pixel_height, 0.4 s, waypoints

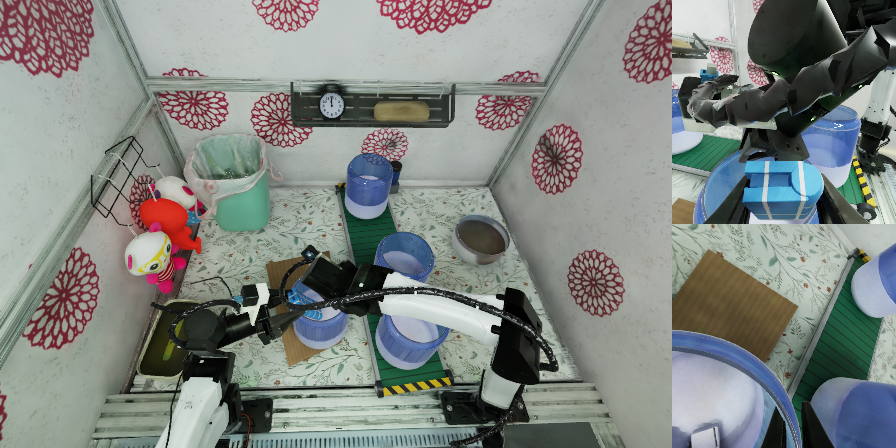R 20 702 390, -11 74 67, 70 -42 58, 10. L -73 642 290, 92 -7 38, 38 -3 -93, 45. Camera 888, 2 78 62, 100 -2 0

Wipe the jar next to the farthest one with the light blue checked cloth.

R339278178498503498490 L295276237489498502455
